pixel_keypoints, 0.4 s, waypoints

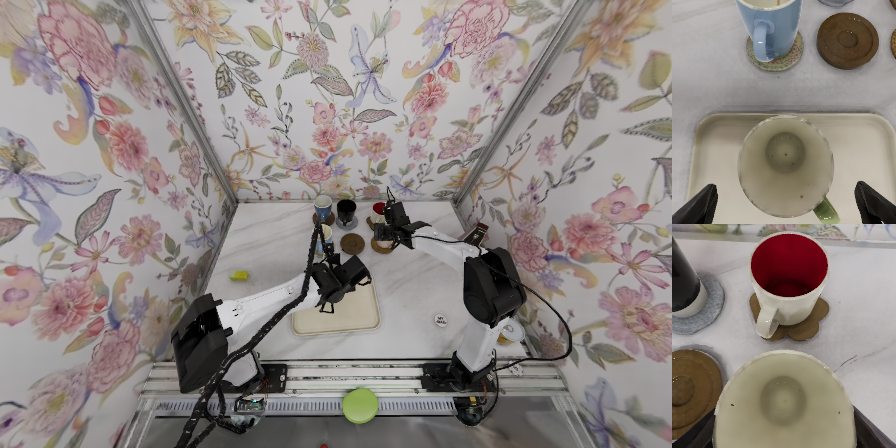R 207 27 875, 1 -2 100, 100 -4 -1, 81. L -20 179 716, -7 8 99, 99 -7 7, 94. Camera 793, 0 -64 -77

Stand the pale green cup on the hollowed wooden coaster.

R559510495540506495560505496 L496591500512577501475582499
